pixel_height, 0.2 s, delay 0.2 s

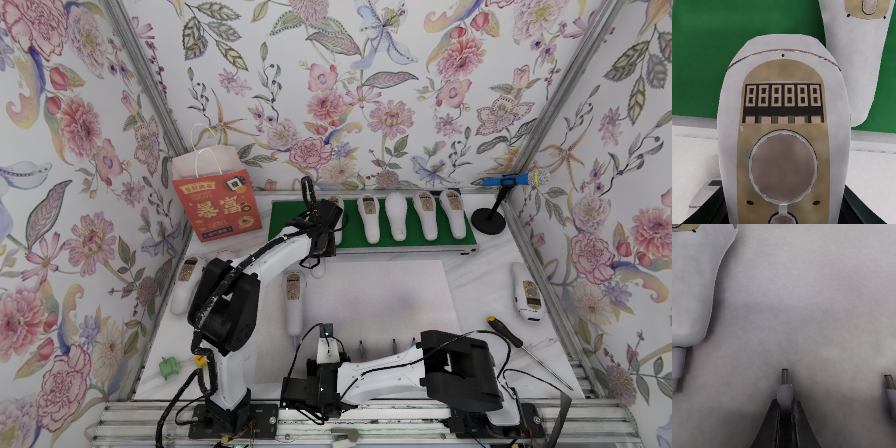R -25 850 284, -4 67 75, 100 -1 6, 9. L -65 765 556, -6 86 51, 99 1 11, 61. Camera 875, -1 76 64, 100 1 0

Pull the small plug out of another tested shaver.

R330355015496500498491 L314231109498507499473
